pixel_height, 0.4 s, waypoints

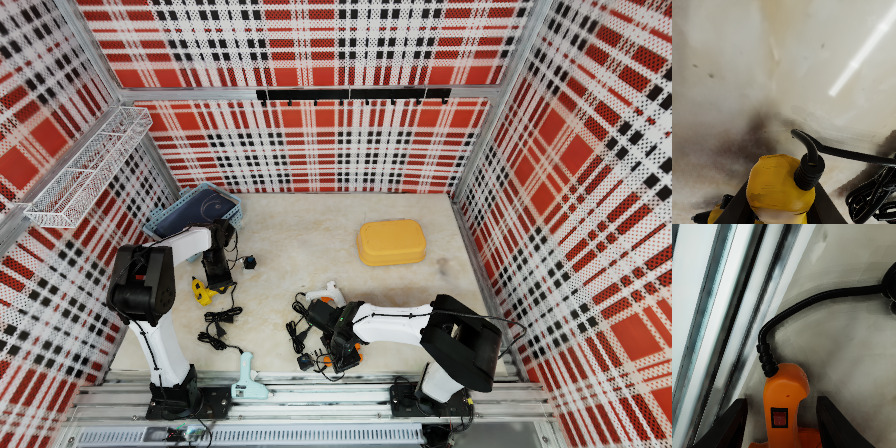R -4 862 230, -17 98 -9, -42 0 91, 50. L -374 851 447, -14 98 -11, 44 -4 -90, 31. Camera 881, 0 77 64, 100 0 0

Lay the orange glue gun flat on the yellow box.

R336358019 L222285032500500499469
